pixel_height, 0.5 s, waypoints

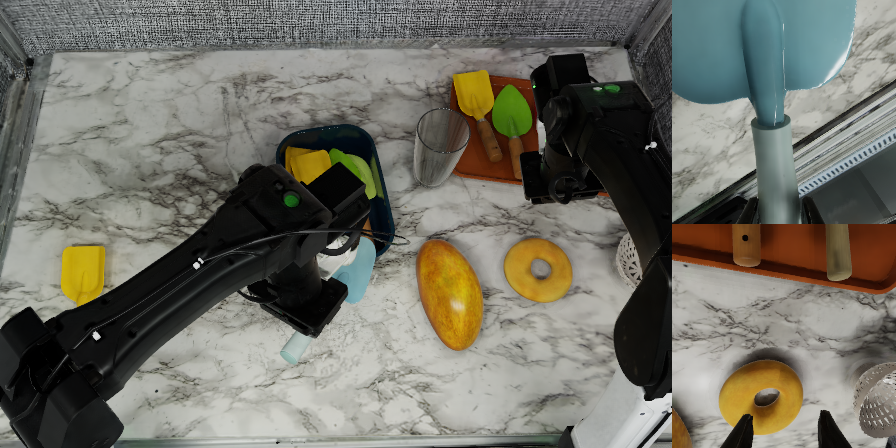R 318 747 380, 24 97 10, 97 -24 1, 35. L -37 719 181, 9 97 -24, 82 -21 -53, 21. Camera 881, 0 91 41, 100 0 0

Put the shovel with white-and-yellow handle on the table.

R550194126500500500501 L313351066491514499479
